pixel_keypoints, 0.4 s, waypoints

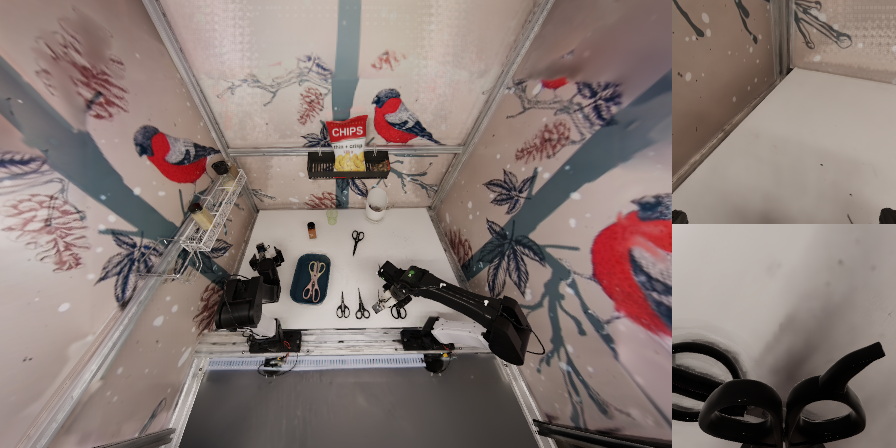R 237 312 801, 0 54 84, -55 -70 46, 20. L -338 136 899, -44 -54 72, 90 -32 30, 86. Camera 894, -1 -64 -77

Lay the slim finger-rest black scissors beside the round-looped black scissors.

R551620499547620520543620499 L435569500
